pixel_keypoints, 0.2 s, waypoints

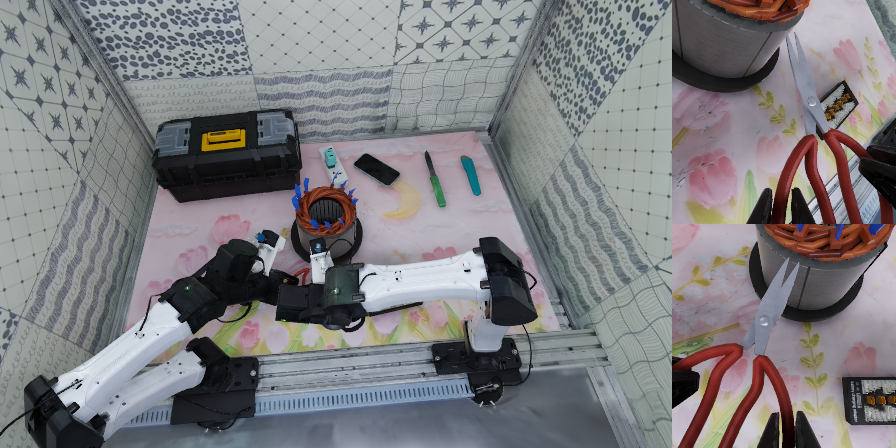R -22 132 815, -11 -10 99, 97 -22 9, 8. L -100 129 835, 64 2 77, 77 7 -64, 11. Camera 930, -2 -54 -84

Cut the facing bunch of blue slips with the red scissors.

R502607503487586500495582501 L407583509456582506450579498
